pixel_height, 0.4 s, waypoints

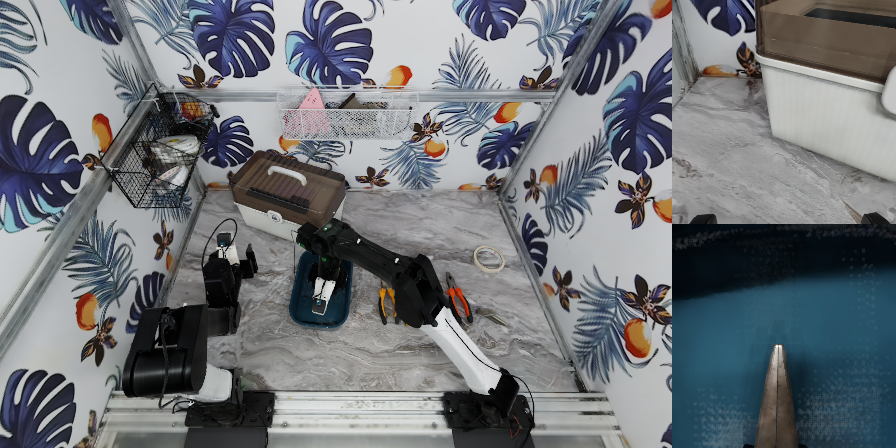R -24 850 424, -8 98 -19, -97 -4 24, 18. L -275 749 514, -9 23 97, 100 0 9, 63. Camera 882, 0 78 63, 100 -1 0

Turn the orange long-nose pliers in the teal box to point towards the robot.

R327298023495500498482 L237249134500500500501
